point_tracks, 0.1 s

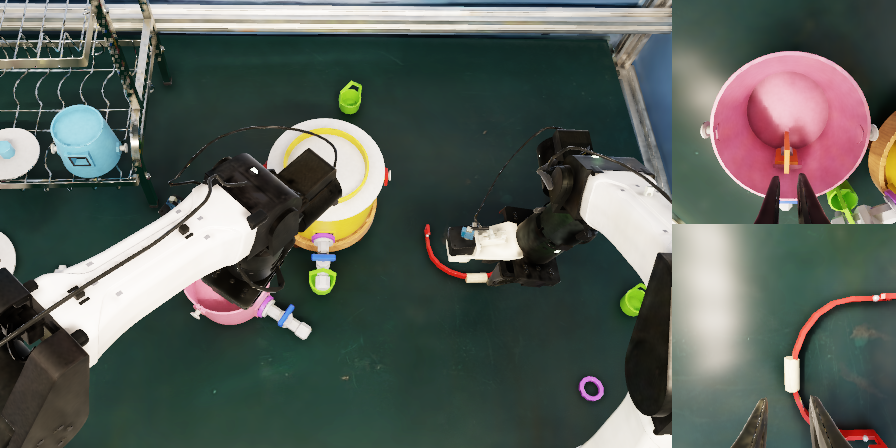R 221 63 889, -36 43 83, -6 -89 44, 31. L -118 66 807, -22 32 92, 52 -76 39, 13. Camera 866, 5 -43 -90
0: (548.2, 233.3, 0.790)
1: (496.9, 286.5, 0.878)
2: (490.9, 252.7, 0.901)
10: (252.7, 249.1, 0.697)
11: (250.5, 265.9, 0.814)
12: (235.4, 286.6, 0.801)

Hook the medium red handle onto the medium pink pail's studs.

0: (540.8, 237.5, 0.803)
1: (491.5, 288.9, 0.892)
2: (485.7, 254.6, 0.915)
10: (252.7, 249.1, 0.697)
11: (250.4, 266.1, 0.814)
12: (235.4, 286.5, 0.801)
